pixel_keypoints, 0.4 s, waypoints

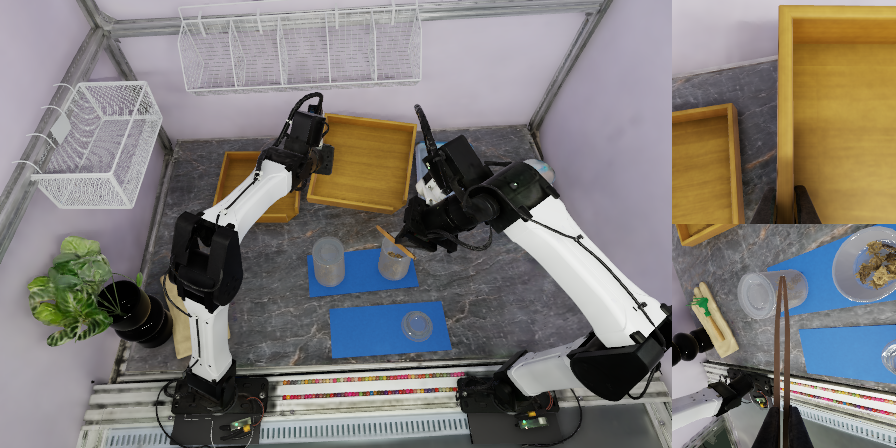R 121 29 704, -50 34 80, 84 41 35, 8. L -45 -172 948, 15 -28 95, 98 15 -11, 8. Camera 888, -2 -53 -85

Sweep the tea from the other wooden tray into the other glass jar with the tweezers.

R614497503563521508569530502 L474411583486418579479417577
